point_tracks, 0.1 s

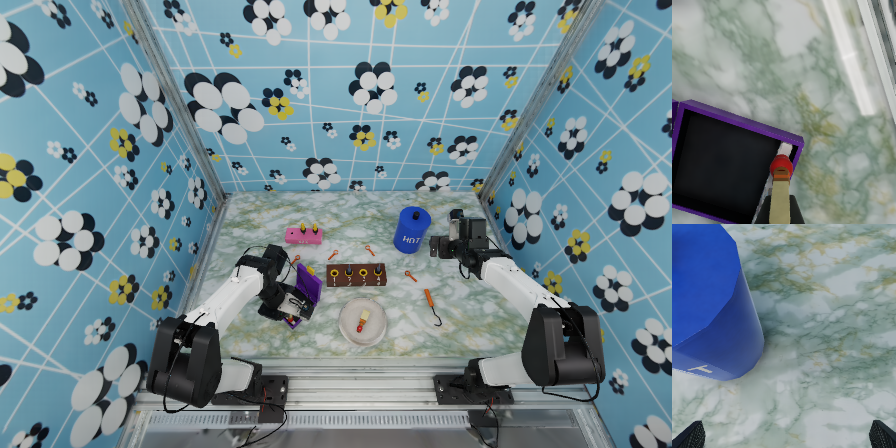R 360 62 902, 1 -11 99, 100 -1 -1, 93. L -145 266 818, 23 67 71, -40 73 -56, 8. Camera 884, -1 -62 -78
0: (462.0, 250.5, 0.783)
1: (428.4, 243.0, 0.903)
2: (462.8, 242.7, 0.902)
10: (271.2, 293.4, 0.733)
11: (284.9, 317.5, 0.810)
12: (289.6, 308.9, 0.826)

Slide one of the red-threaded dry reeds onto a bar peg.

0: (461.9, 250.5, 0.783)
1: (428.4, 243.0, 0.903)
2: (462.8, 242.7, 0.902)
10: (271.2, 293.4, 0.733)
11: (285.6, 316.2, 0.812)
12: (288.9, 310.1, 0.824)
